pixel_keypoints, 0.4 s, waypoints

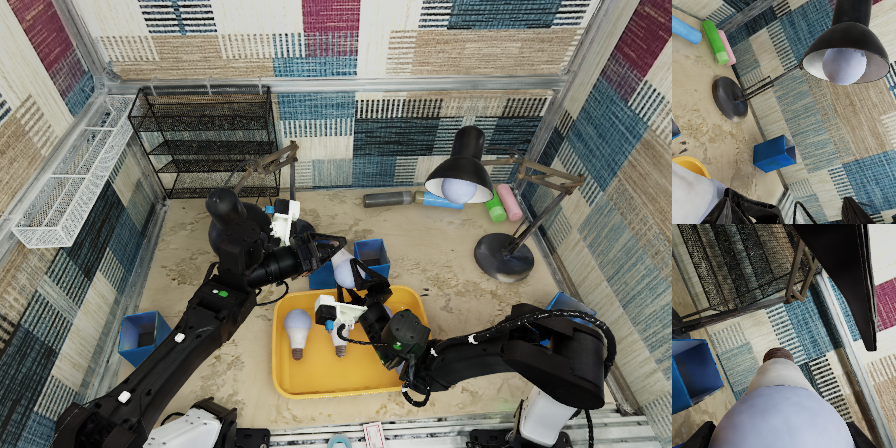R 27 104 793, -45 -75 49, 41 -66 -63, 64. L -3 42 726, 88 -26 39, 32 -29 -90, 56. Camera 886, 0 -65 -76

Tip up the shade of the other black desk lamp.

R528652478490588473495564454 L413572451484544383475529435
